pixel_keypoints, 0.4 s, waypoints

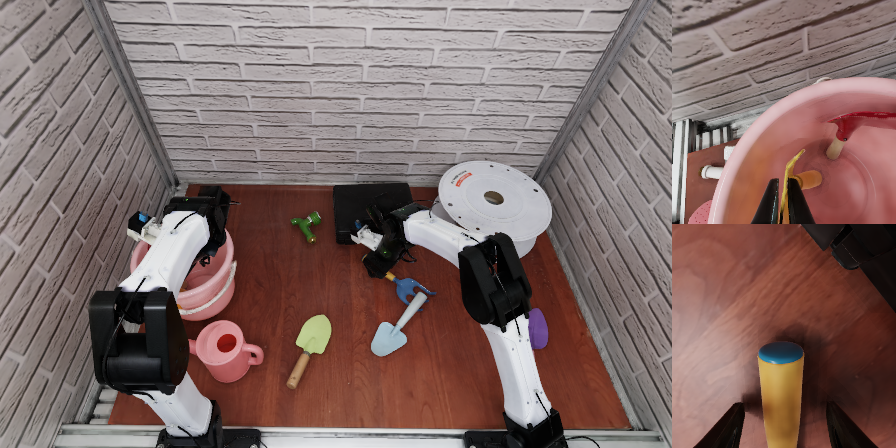R 116 114 1025, -16 51 84, 66 -58 48, 56. L -367 94 803, -74 40 55, 22 -62 75, 6. Camera 885, 2 -63 -78

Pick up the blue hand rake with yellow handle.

R555535503533580500552551504 L359540511332568505327576510
